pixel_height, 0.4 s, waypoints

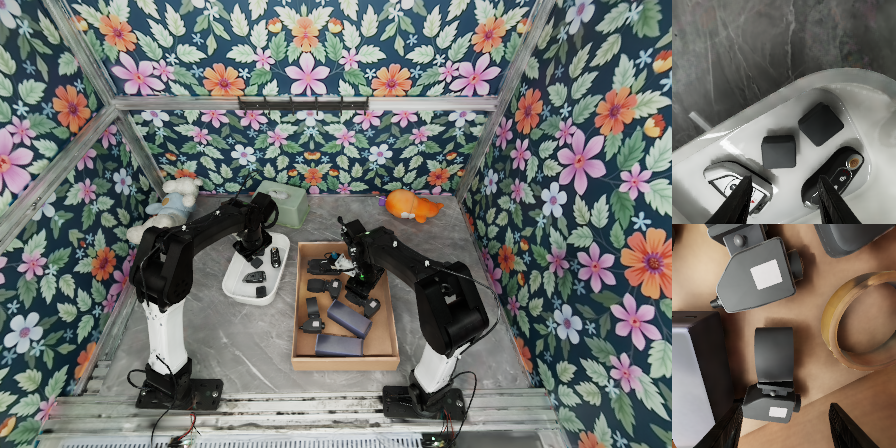R 86 807 426, -2 100 4, 54 -2 84, 62. L -251 820 558, -13 98 17, 65 -5 76, 49. Camera 882, 1 77 64, 100 -1 0

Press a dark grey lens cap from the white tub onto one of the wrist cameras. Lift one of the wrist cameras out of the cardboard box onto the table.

R362291075496498498499 L255256056496499502499
